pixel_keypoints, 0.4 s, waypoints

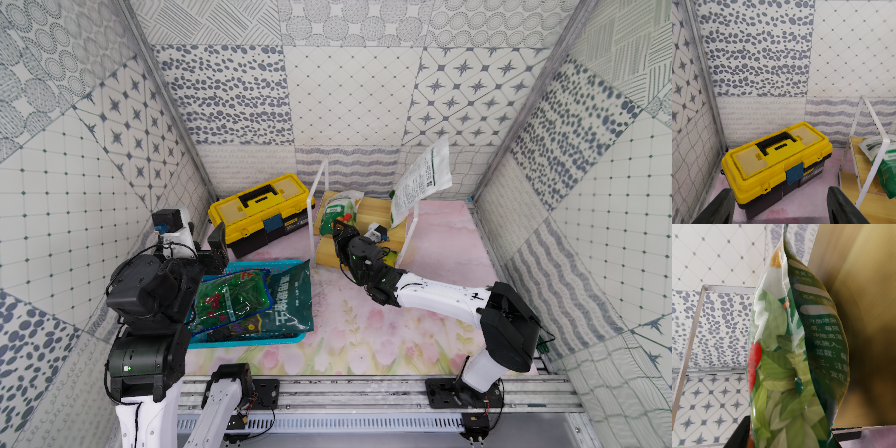R 6 11 788, -36 -63 69, 12 70 70, 32. L -259 9 541, 0 -72 70, 100 0 1, 60. Camera 878, 2 -63 -77

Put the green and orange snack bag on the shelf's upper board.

R515546507500495515500503487 L347584500392507500349507500
